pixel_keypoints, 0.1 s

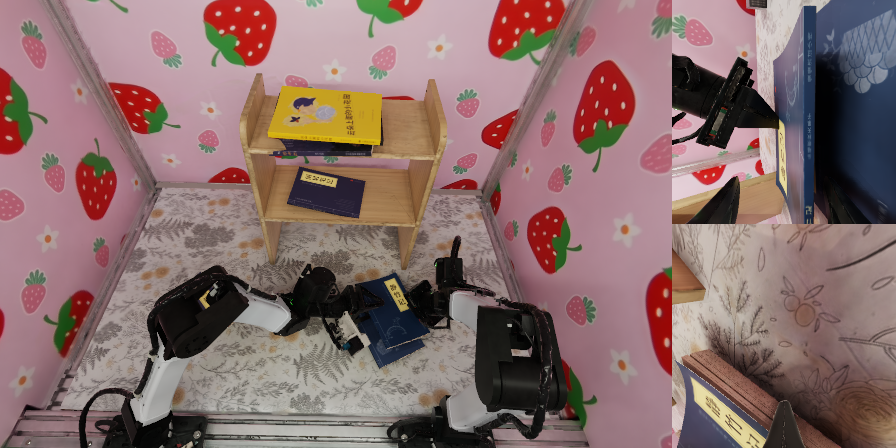R 200 213 931, -31 22 93, 52 85 -3, 0. L 94 212 877, 92 14 38, -37 64 67, 60. Camera 872, 1 -64 -77

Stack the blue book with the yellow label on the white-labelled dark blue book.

R600618500 L496618510535633500546611508
